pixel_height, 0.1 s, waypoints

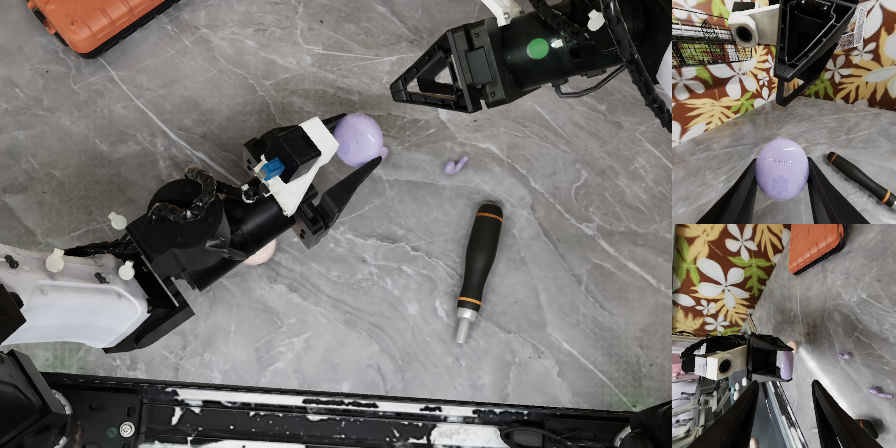R 71 580 296, -82 57 -1, 49 71 50, 53. L 16 642 268, 79 5 62, 61 9 -79, 49. Camera 803, 0 96 29, 100 0 0

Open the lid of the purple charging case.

R411088227494494507499 L354144166508494500458
